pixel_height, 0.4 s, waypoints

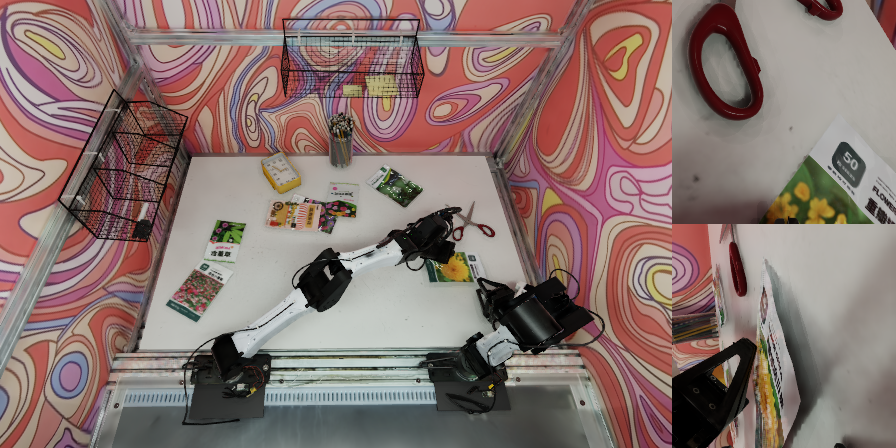R 417 956 407, -34 38 86, 15 93 -35, 45. L 355 968 524, 77 61 19, 59 -56 -59, 0. Camera 985, 0 84 54, 100 0 0

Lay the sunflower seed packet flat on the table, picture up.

R479276037499506500501 L450254013499500503500
